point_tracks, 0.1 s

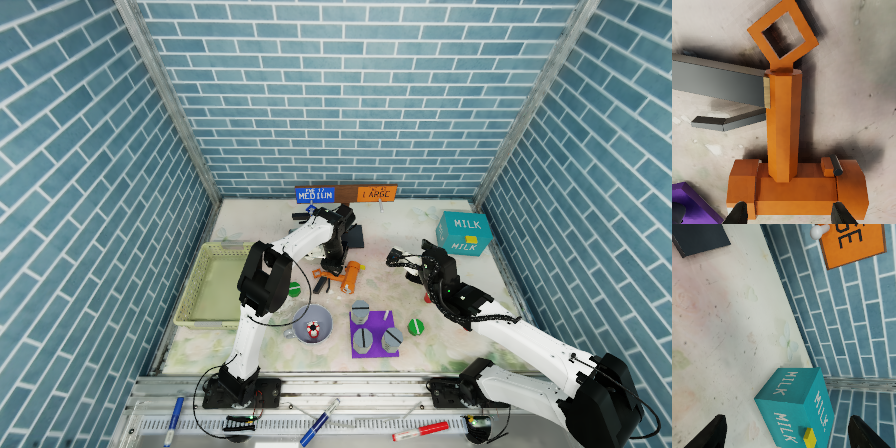R 244 83 811, 0 -43 90, 35 -85 -40, 72. L 7 147 928, 14 65 75, 27 -75 60, 47. Camera 883, 1 -64 -77
0: (432.1, 277.0, 0.703)
1: (411.9, 264.6, 0.830)
2: (426.7, 239.4, 0.793)
10: (332.8, 246.6, 0.838)
11: (340.6, 259.4, 0.948)
12: (335.4, 276.4, 0.907)

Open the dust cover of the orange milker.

0: (432.1, 277.0, 0.703)
1: (411.8, 264.8, 0.830)
2: (426.7, 239.4, 0.793)
10: (332.4, 247.1, 0.840)
11: (339.9, 260.1, 0.950)
12: (334.5, 277.0, 0.908)
